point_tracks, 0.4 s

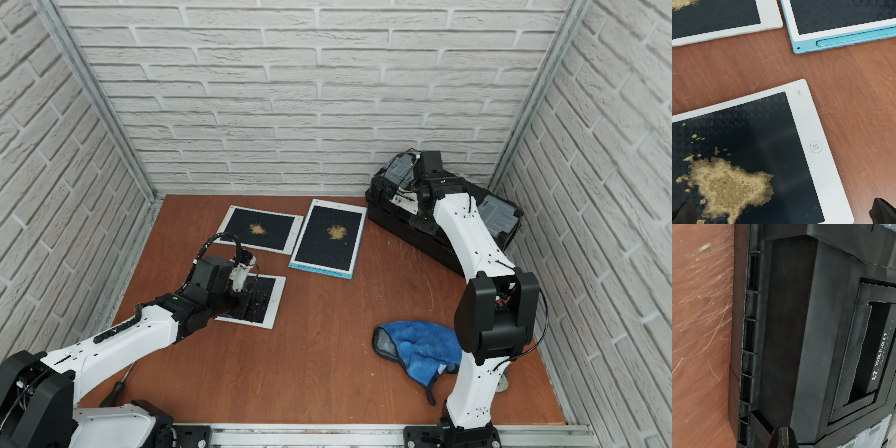R 237 -21 899, 23 14 96, 44 -90 3, 0. L -219 169 877, 26 2 96, 91 32 -25, 92. Camera 891, 1 -64 -77
0: (431.0, 206.8, 0.783)
1: (428.2, 219.4, 0.898)
2: (431.7, 212.3, 0.899)
10: (218.9, 301.6, 0.762)
11: (266.7, 301.2, 0.863)
12: (228.0, 284.1, 0.892)

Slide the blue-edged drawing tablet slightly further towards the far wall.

0: (425.9, 224.9, 0.822)
1: (425.2, 233.8, 0.937)
2: (428.7, 227.0, 0.937)
10: (218.8, 301.6, 0.762)
11: (266.8, 301.0, 0.863)
12: (227.8, 284.1, 0.892)
